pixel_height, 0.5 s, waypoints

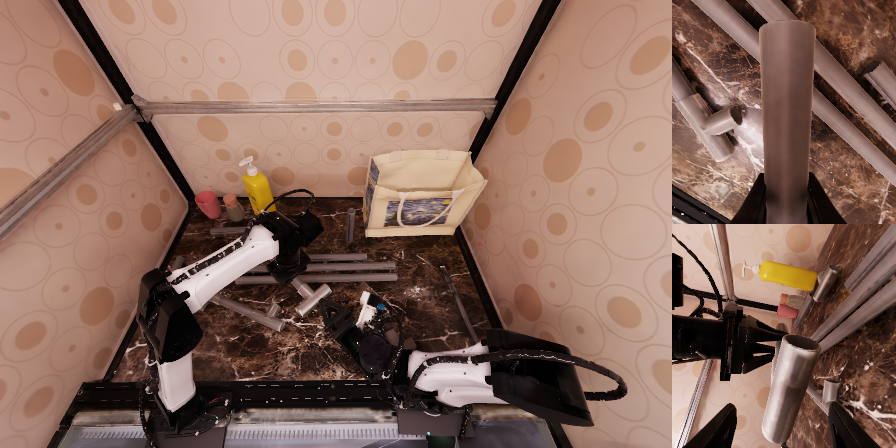R -18 637 245, -62 10 78, 23 97 6, 66. L -129 652 346, -10 99 12, 72 -1 69, 26. Camera 795, 0 77 64, 100 -1 0

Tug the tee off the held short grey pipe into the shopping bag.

R325310161496504520501 L284273158504492503474
